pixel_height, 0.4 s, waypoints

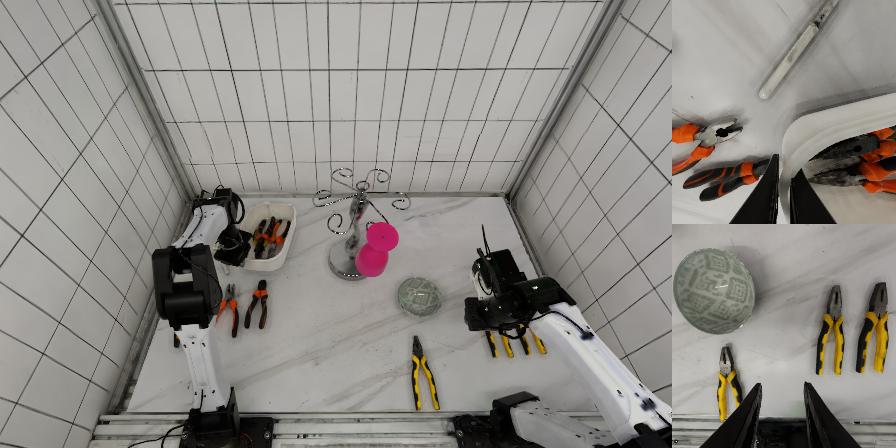R 322 748 344, 0 96 29, 100 0 0, 40. L -280 819 556, 3 100 7, 35 -8 93, 9. Camera 884, -1 76 65, 100 1 0

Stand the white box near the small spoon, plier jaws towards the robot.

R477319137500500500501 L240256051510497507491
